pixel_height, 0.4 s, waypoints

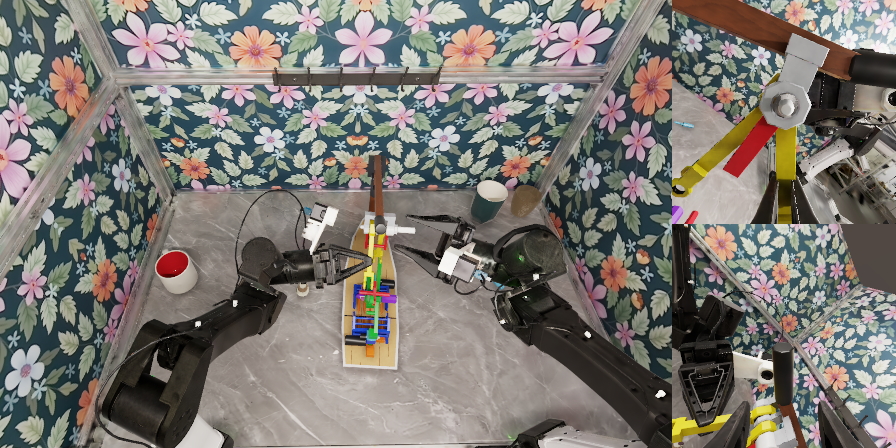R 117 505 386, -95 -19 25, 30 -76 57, 49. L 52 596 396, 99 -12 3, -7 -71 -70, 11. Camera 900, 0 78 63, 100 0 0

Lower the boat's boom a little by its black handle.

R386227404499500500501 L364261304500500500489
